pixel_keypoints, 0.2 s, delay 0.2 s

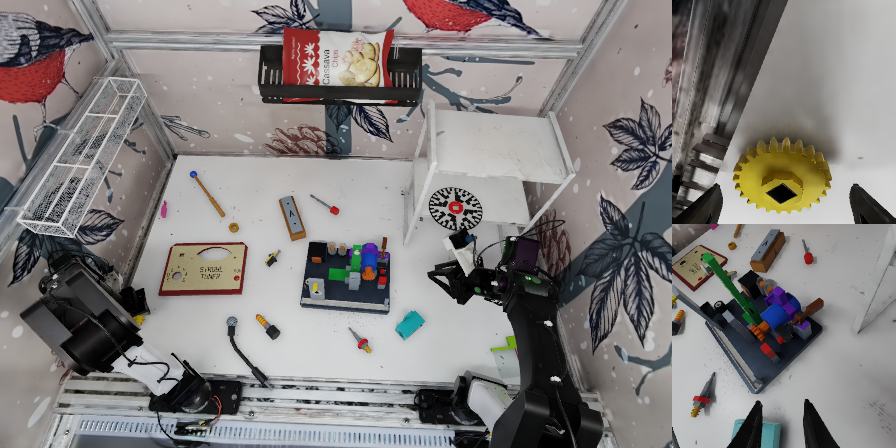R 229 111 833, -66 -8 74, 70 -43 57, 27. L -520 238 921, 0 54 84, 90 -36 23, 82. Camera 932, 0 -54 -84

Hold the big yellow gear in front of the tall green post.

R650588500593581498606564503 L273616515316630513278653515
